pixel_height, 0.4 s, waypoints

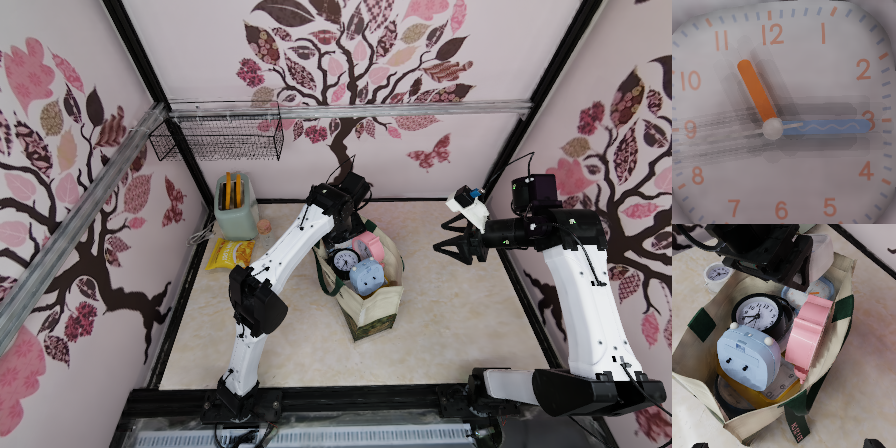R 239 512 388, -73 57 36, 49 7 87, 70. L 20 653 498, 11 93 35, 90 -24 37, 69. Camera 891, 0 77 64, 100 1 0

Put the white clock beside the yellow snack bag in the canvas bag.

R444237379500500500499 L344237234500500501513
